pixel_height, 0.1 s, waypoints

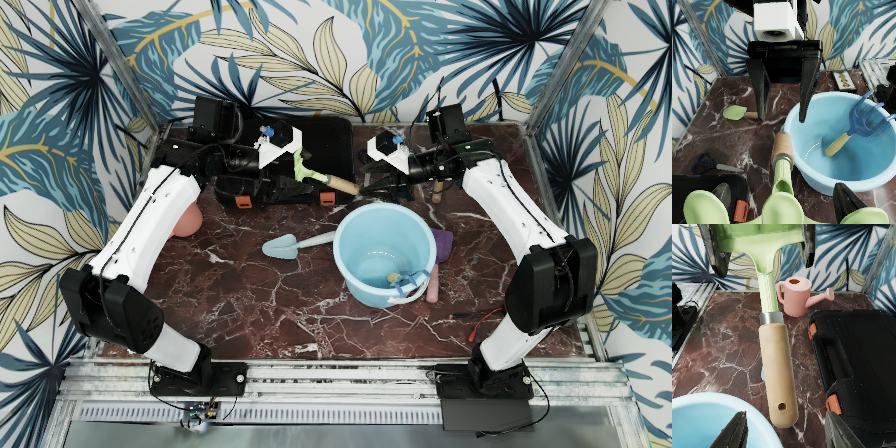R 47 660 478, -92 40 5, 3 -5 100, 50. L -70 607 462, 91 40 11, 7 12 -99, 68. Camera 940, -2 87 50, 100 2 0

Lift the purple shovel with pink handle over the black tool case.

R379175252469521484512 L309186339478486512486
